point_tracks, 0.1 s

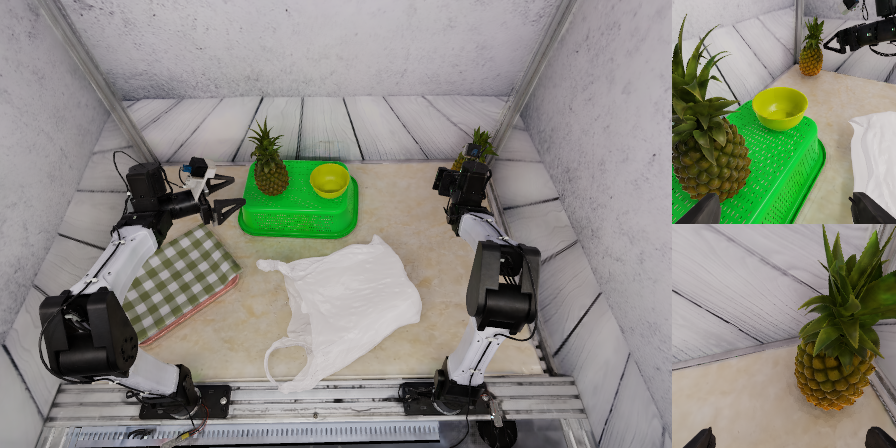R 342 -141 985, 20 -54 82, 97 20 -10, 84. L -241 -77 834, 85 -29 44, 49 72 -49, 70. Camera 923, 0 -55 -83
0: (462.4, 193.7, 0.887)
1: (439.5, 170.0, 0.990)
2: (477.1, 177.0, 0.980)
10: (181.4, 204.6, 0.781)
11: (241.2, 204.4, 0.812)
12: (227.8, 178.8, 0.856)

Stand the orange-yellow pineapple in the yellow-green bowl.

0: (471.9, 199.3, 0.878)
1: (449.8, 168.6, 0.969)
2: (488.8, 175.1, 0.957)
10: (180.3, 204.5, 0.779)
11: (240.3, 205.0, 0.809)
12: (227.5, 179.4, 0.854)
